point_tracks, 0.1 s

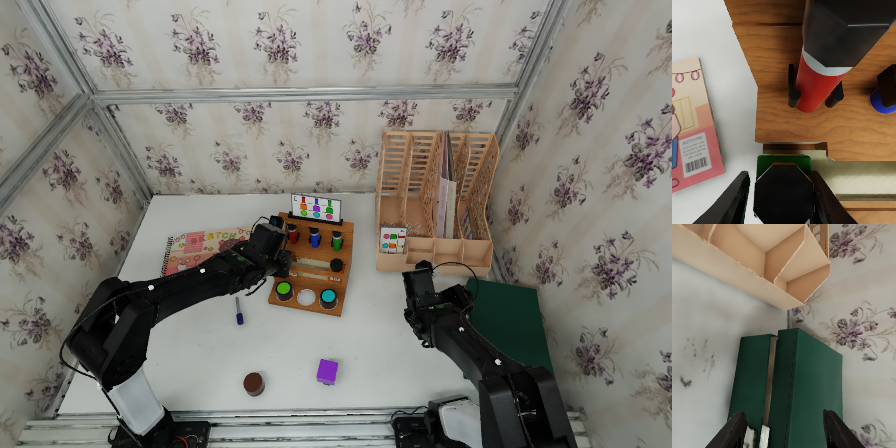R 304 188 847, 70 -4 72, 60 -52 -61, 51. L -153 91 930, 14 -4 99, 98 15 -13, 42. Camera 873, 0 -65 -76
0: (435.3, 310.8, 0.761)
1: (447.6, 305.5, 0.869)
2: (471.3, 294.4, 0.825)
10: (264.3, 264.5, 0.812)
11: (290.6, 259.6, 0.926)
12: (268.8, 255.9, 0.934)

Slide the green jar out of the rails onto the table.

0: (435.3, 310.7, 0.761)
1: (447.5, 305.6, 0.869)
2: (471.4, 294.3, 0.825)
10: (264.7, 263.4, 0.801)
11: (283.8, 256.9, 0.919)
12: (276.6, 255.7, 0.922)
